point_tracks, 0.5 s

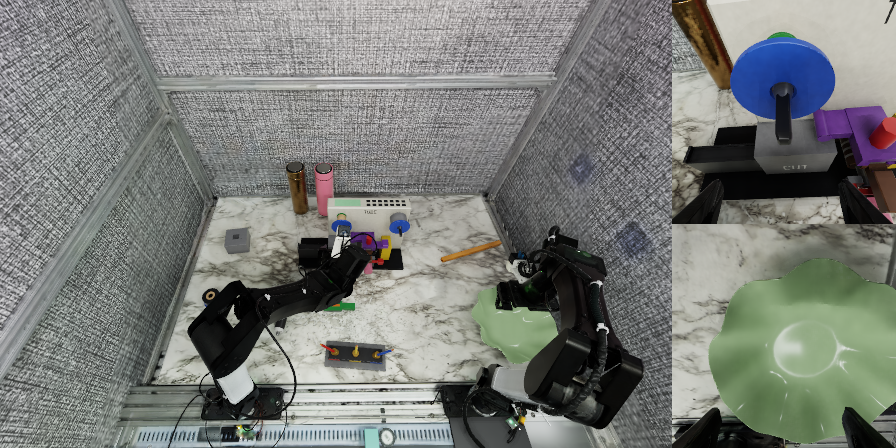R 475 216 780, 0 56 83, 100 3 -2, 81. L 10 78 887, -1 -41 91, 100 8 5, 79. Camera 887, -1 -63 -78
0: (541.0, 288.4, 0.680)
1: (495.6, 304.7, 0.781)
2: (534.0, 306.0, 0.779)
10: (340.5, 272.0, 0.777)
11: (355.7, 251.1, 0.889)
12: (323.1, 248.6, 0.884)

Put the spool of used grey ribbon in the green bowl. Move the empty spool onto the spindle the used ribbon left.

0: (550.8, 290.1, 0.679)
1: (505.8, 310.1, 0.775)
2: (544.8, 309.4, 0.774)
10: (340.9, 263.8, 0.755)
11: (358.4, 240.7, 0.861)
12: (324.3, 240.3, 0.863)
